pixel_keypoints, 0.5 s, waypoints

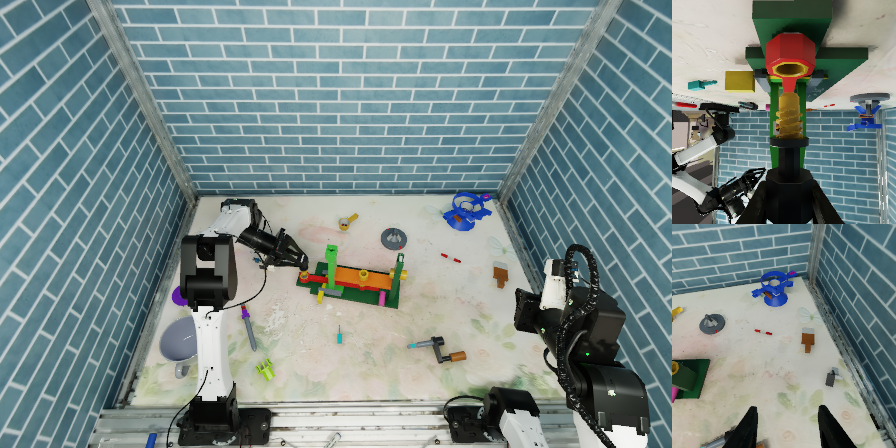R 397 145 676, 16 -31 94, 98 15 -12, 42. L -100 100 933, 85 44 27, 18 -74 64, 30. Camera 903, 1 -64 -77

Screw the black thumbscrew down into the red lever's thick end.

R721660500677602500711611499 L426531512467550505464565516
